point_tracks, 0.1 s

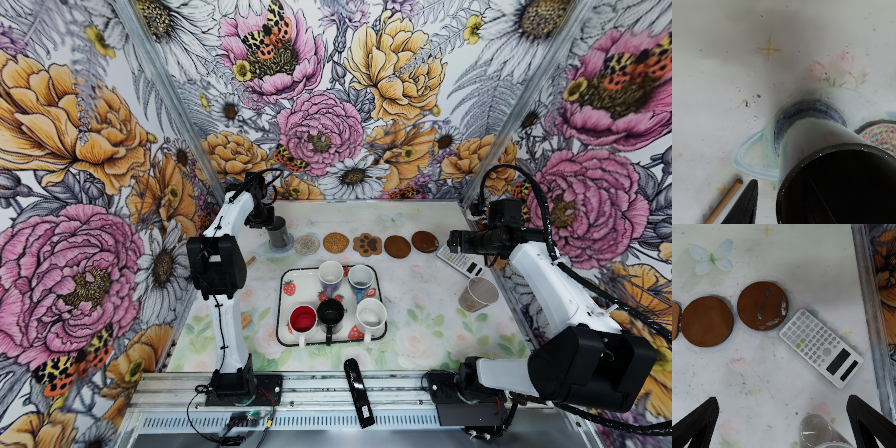R 408 63 732, 4 13 99, 100 5 -4, 93. L -271 6 884, -4 41 91, 99 -10 9, 31. Camera 794, 0 -65 -76
0: (488.3, 242.2, 0.613)
1: (446.7, 243.0, 0.734)
2: (483.3, 245.0, 0.729)
10: (256.6, 211.2, 0.774)
11: (272.0, 224.9, 0.886)
12: (258.3, 226.2, 0.881)

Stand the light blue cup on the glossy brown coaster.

0: (488.3, 242.2, 0.613)
1: (447.3, 243.0, 0.734)
2: (482.6, 245.0, 0.730)
10: (256.4, 210.5, 0.771)
11: (271.8, 224.1, 0.883)
12: (257.8, 225.4, 0.879)
